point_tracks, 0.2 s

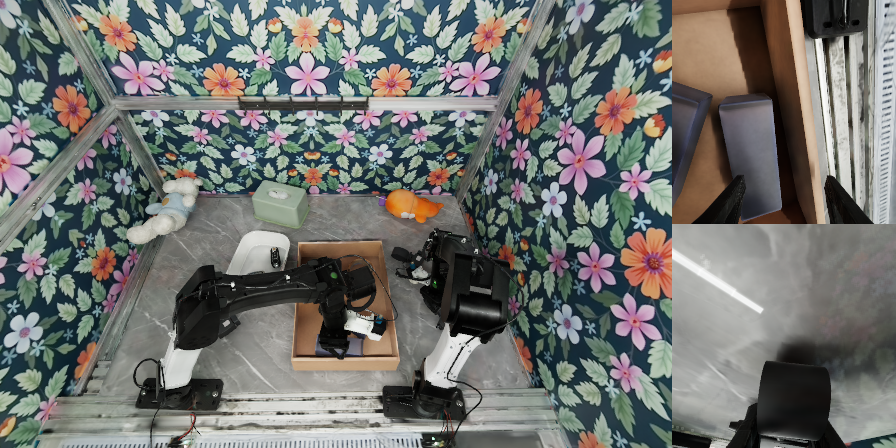R 301 243 909, 12 79 60, 79 -44 43, 34. L 15 301 769, 16 84 51, -18 54 -83, 59. Camera 882, 1 -64 -77
0: (441.6, 278.4, 0.837)
1: (432.1, 311.5, 0.897)
2: (444.0, 301.4, 0.920)
10: (334.1, 311.1, 0.707)
11: (339.1, 359.0, 0.736)
12: (344.4, 331.7, 0.801)

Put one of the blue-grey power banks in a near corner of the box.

0: (439.9, 281.6, 0.836)
1: (432.5, 312.4, 0.900)
2: (436.9, 308.9, 0.910)
10: (331.5, 304.9, 0.721)
11: (335.9, 351.1, 0.754)
12: (339.7, 324.1, 0.819)
